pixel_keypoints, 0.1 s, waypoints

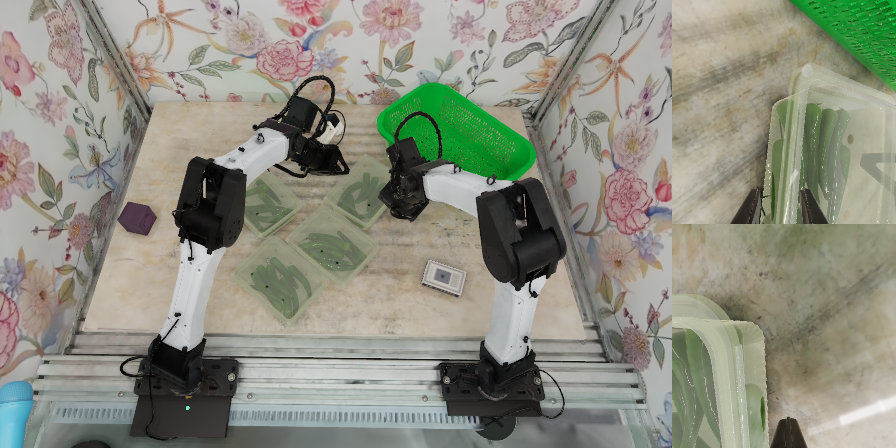R 145 -45 1017, -13 18 98, 75 66 -2, 1. L 14 -135 1025, 67 24 71, 71 9 -70, 24. Camera 885, 1 -51 -86

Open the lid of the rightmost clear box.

R572454499553465500561476500 L478380461523405454507405465
